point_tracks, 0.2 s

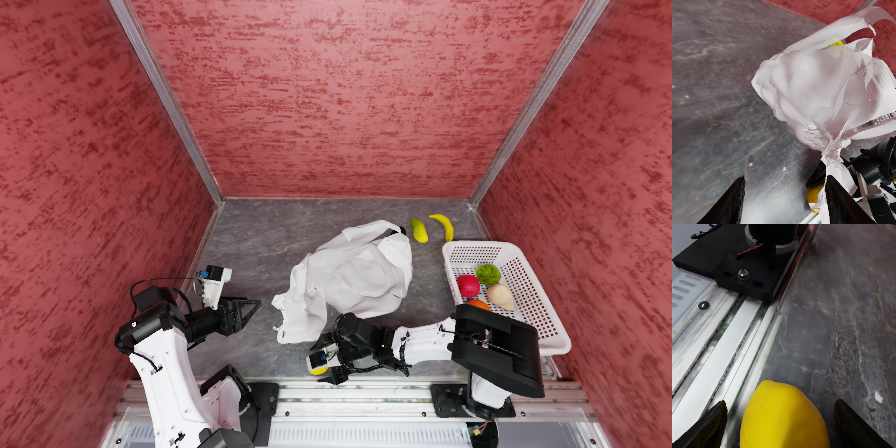R -49 388 679, -79 51 34, -31 -81 50, 72. L -216 197 608, 60 -11 79, 79 -6 -61, 55. Camera 799, 1 -63 -77
0: (353.7, 349.1, 0.638)
1: (323.1, 382.5, 0.655)
2: (314.1, 346.0, 0.702)
10: (198.7, 324.4, 0.513)
11: (258.0, 305.3, 0.586)
12: (240.8, 301.2, 0.631)

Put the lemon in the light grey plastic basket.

0: (353.6, 349.1, 0.640)
1: (322.4, 380.1, 0.661)
2: (314.8, 346.2, 0.704)
10: (198.7, 324.4, 0.513)
11: (258.1, 305.4, 0.585)
12: (240.8, 301.3, 0.631)
